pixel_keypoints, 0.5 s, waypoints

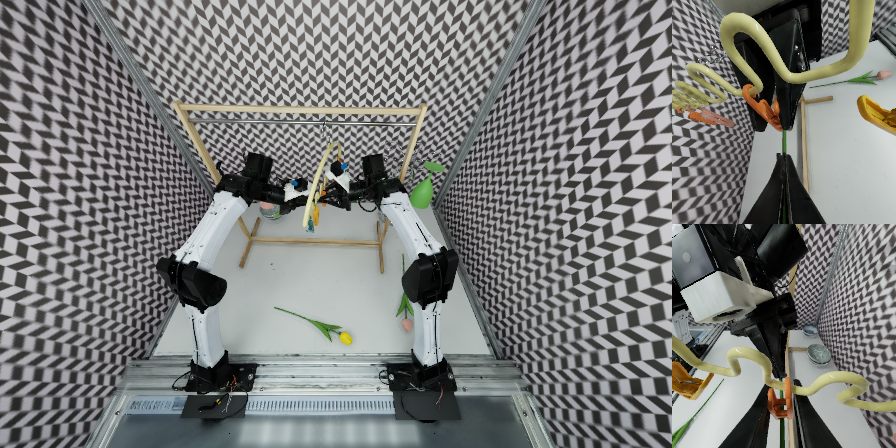R -44 -89 669, -96 11 24, 5 -80 59, 22. L -88 -72 687, 83 14 53, 2 95 -30, 4. Camera 795, -1 -63 -77

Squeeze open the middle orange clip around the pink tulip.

R523450496486467493487449500 L438456499474471500474465496
